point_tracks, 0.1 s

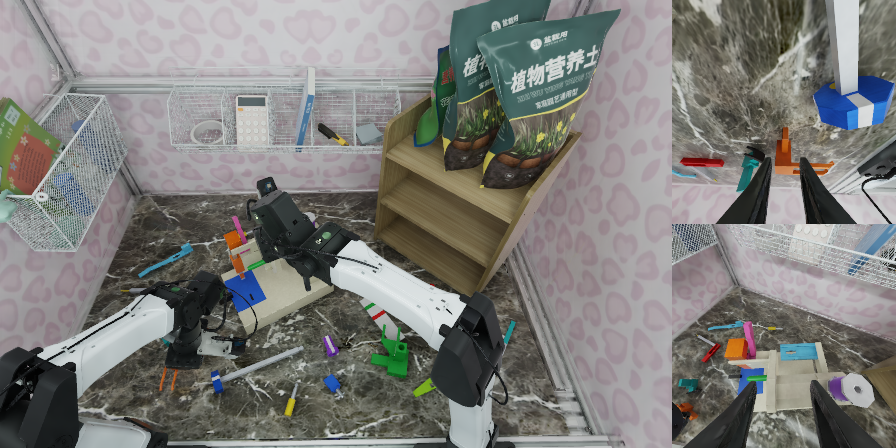R -124 12 789, -37 -17 91, 89 -35 29, 56. L -319 290 836, -23 62 75, 4 78 -63, 27. Camera 879, -1 -64 -77
0: (290.8, 242.2, 0.680)
1: (258.2, 236.3, 0.778)
2: (292.7, 223.4, 0.800)
10: (186.4, 334.7, 0.746)
11: (187.9, 367.9, 0.821)
12: (192.2, 346.4, 0.851)

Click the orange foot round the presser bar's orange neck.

0: (290.1, 241.9, 0.680)
1: (257.8, 235.9, 0.779)
2: (292.3, 223.0, 0.801)
10: (186.8, 333.5, 0.743)
11: (186.2, 367.6, 0.816)
12: (191.4, 345.7, 0.847)
